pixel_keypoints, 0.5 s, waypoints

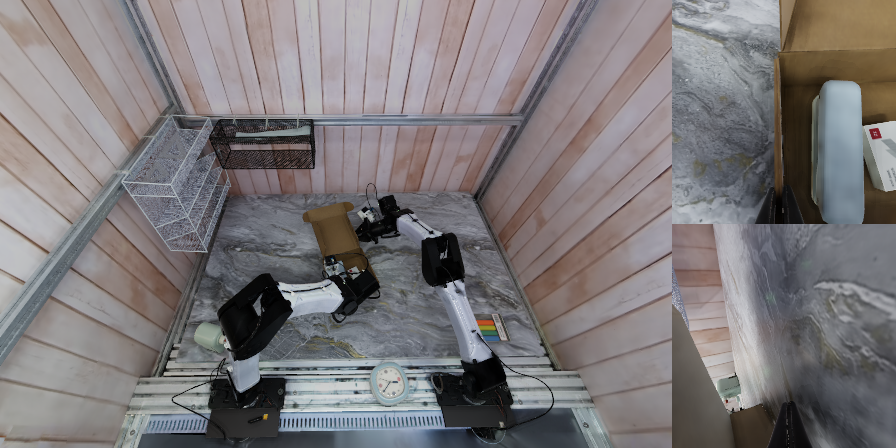R 62 52 1068, -88 32 34, 47 52 71, 0. L -11 204 903, -22 -3 98, 95 -23 20, 6. Camera 878, -1 -64 -77

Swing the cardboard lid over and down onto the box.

R543501492514514491516517492 L505608500499592499494593501
